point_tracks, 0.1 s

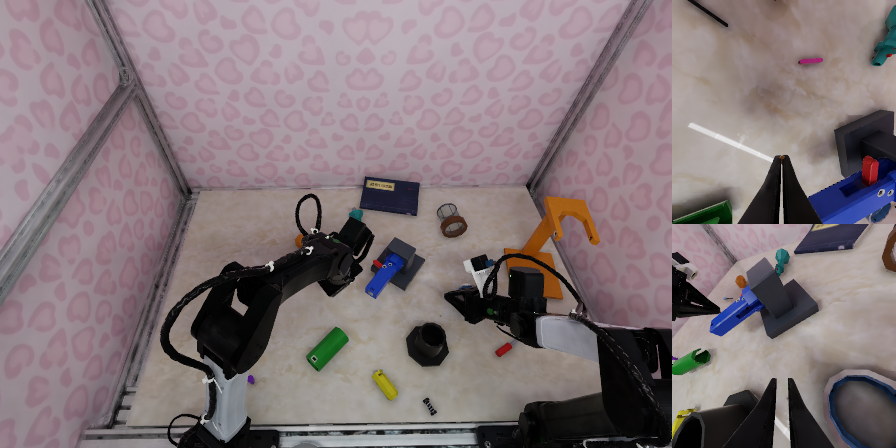R 284 179 890, -65 -8 76, 76 -11 64, 12. L 9 143 922, 5 34 94, 78 -60 17, 4. Camera 871, 0 -63 -78
0: (499.3, 308.8, 0.799)
1: (447.4, 298.1, 0.880)
2: (454.7, 294.9, 0.901)
10: (337.4, 269.5, 0.809)
11: (343.2, 277.0, 0.924)
12: (336.0, 282.7, 0.920)

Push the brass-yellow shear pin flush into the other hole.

0: (499.4, 308.7, 0.799)
1: (447.6, 297.9, 0.880)
2: (454.7, 294.8, 0.900)
10: (345.9, 266.2, 0.775)
11: (349.9, 262.9, 0.895)
12: (342.9, 266.9, 0.895)
